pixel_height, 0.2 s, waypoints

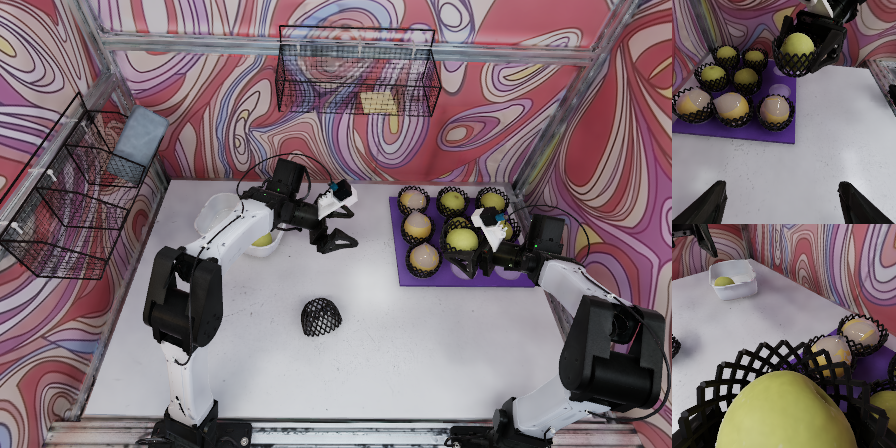R 309 715 512, -75 38 54, 60 5 80, 89. L 50 672 519, 90 44 5, 8 -5 -100, 79. Camera 886, 2 78 62, 100 -3 0

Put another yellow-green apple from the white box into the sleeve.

R477242167501526506490 L343225228504497502501
